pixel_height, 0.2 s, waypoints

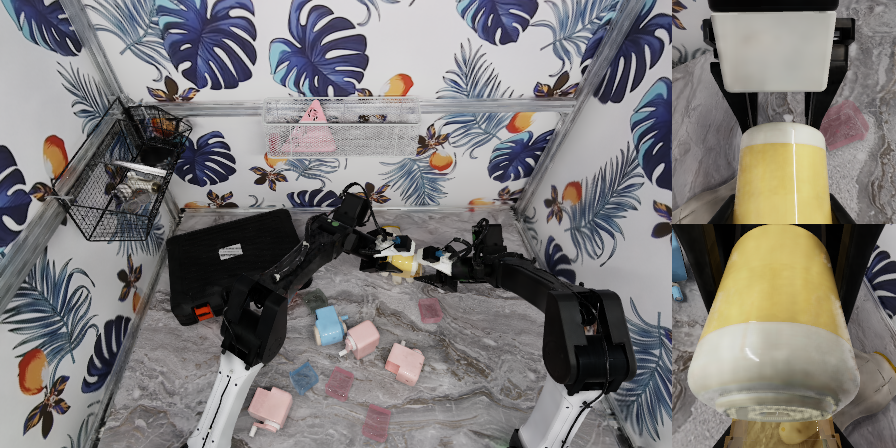R 215 756 532, -77 53 35, 20 -32 93, 46. L 154 716 530, 82 57 2, -20 32 -92, 46. Camera 872, 0 74 67, 100 0 0

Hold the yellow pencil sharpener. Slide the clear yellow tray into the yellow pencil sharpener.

R420270114500500499507 L398261152500499501454
